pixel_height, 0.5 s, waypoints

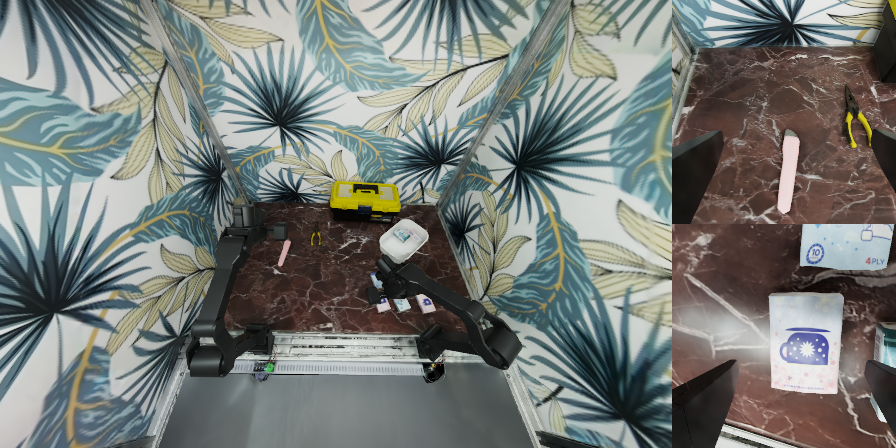R 201 826 257, -14 99 0, 96 14 23, 75. L -255 605 454, 3 64 76, 100 -2 -3, 86. Camera 891, 1 79 61, 100 -1 0

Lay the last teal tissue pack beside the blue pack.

R385263097516478502501 L268227285500500500500
